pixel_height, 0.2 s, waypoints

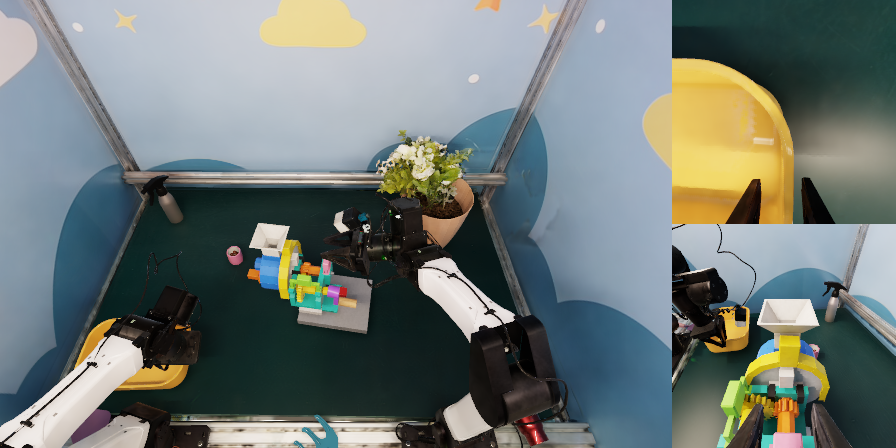R -13 642 455, -96 25 16, 16 -2 99, 37. L -351 836 299, -11 96 25, 99 11 4, 30. Camera 898, 0 77 63, 100 0 0

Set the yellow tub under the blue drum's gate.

R329248255500500500499 L187350060501502498500
